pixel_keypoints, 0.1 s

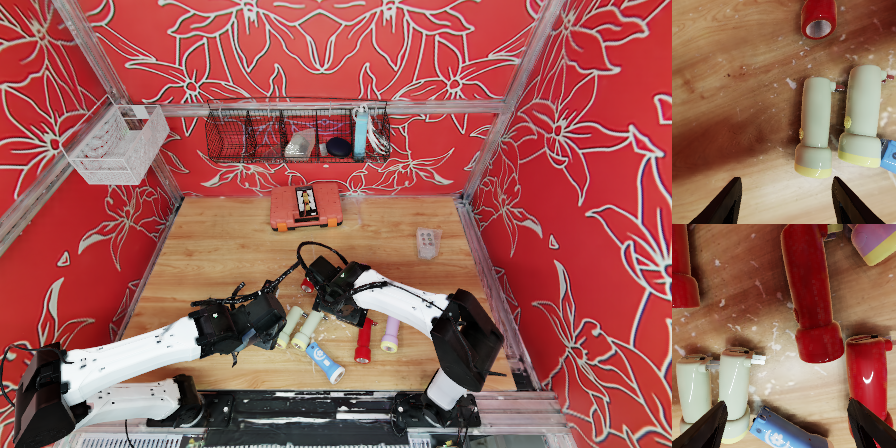R 9 241 828, -6 49 87, 94 33 -12, 91. L -183 261 787, 9 20 98, 95 29 -15, 64. Camera 882, -1 -64 -77

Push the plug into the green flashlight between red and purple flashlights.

R498601512473614502512639502 L413667504449665497418646506
